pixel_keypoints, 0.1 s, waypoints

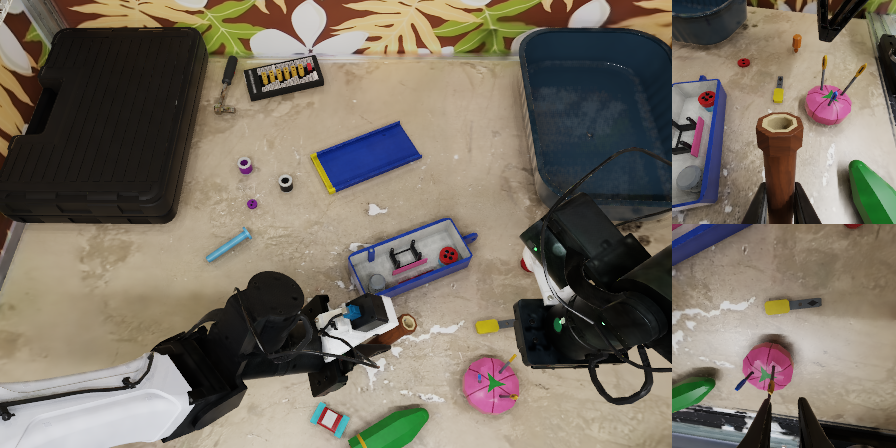R 228 141 585, -7 40 91, 100 0 7, 19. L 52 143 628, 86 4 51, 23 85 -47, 18. Camera 703, -4 -47 -88

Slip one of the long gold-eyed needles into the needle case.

R748649490677682493706681493 L454684501544688505539659495
